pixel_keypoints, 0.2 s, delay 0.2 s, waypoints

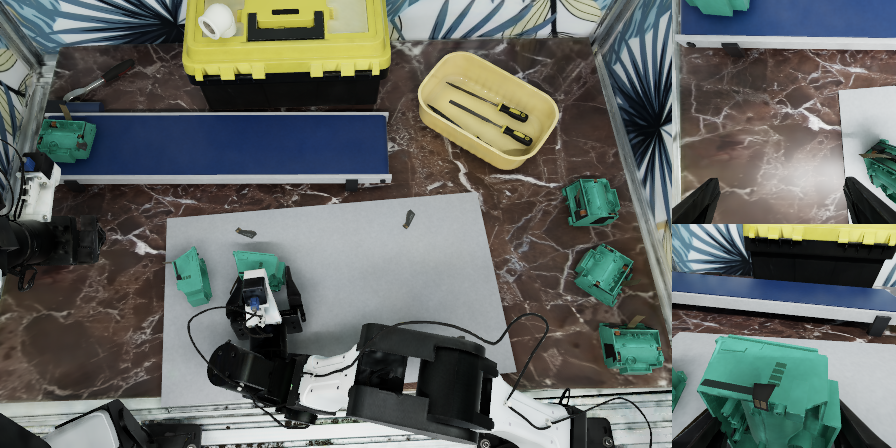R -114 87 858, -11 -82 57, 99 -13 1, 69. L -394 19 781, 1 -3 100, 100 -2 -1, 92. Camera 871, 0 -39 -92

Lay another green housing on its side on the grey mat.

R434689503409586499456579500 L185529500273519500194521499
